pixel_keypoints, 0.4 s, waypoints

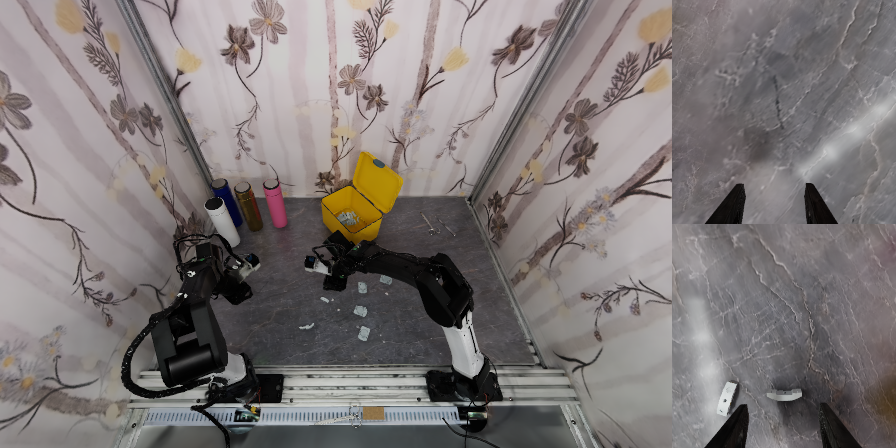R -28 197 939, -44 50 74, 17 -77 62, 49. L -299 221 894, 24 39 89, 78 46 -42, 41. Camera 897, 1 -63 -77

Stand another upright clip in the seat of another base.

R508567507490602503495571510 L385586484414605489398587489
